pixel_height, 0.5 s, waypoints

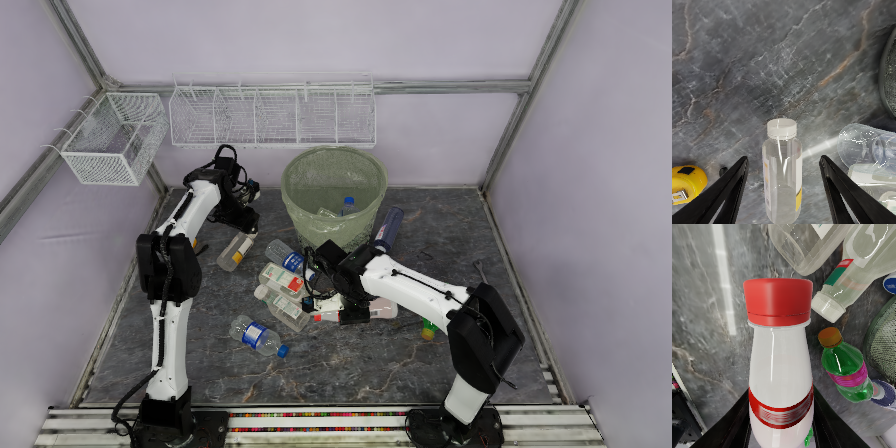R 35 787 357, -1 100 9, -10 -10 99, 52. L -277 801 633, 10 97 21, 90 0 -44, 69. Camera 885, 0 78 62, 100 0 0

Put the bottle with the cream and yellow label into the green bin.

R350286174515516517495 L247232042499497500501
